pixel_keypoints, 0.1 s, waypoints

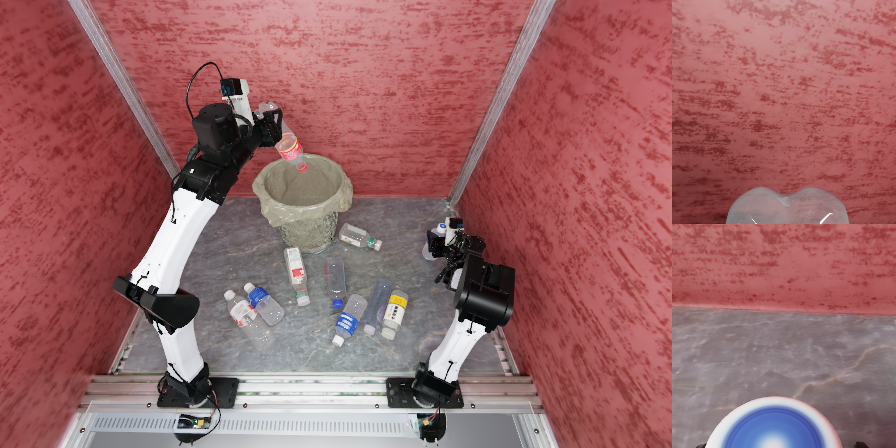R 356 31 976, -16 -60 79, 99 -9 13, 55. L -164 -261 666, 28 -74 61, 93 6 -35, 58. Camera 885, 1 -64 -77

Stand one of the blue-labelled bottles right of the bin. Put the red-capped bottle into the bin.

R619546496593511493611507490 L403373469438323468413324454
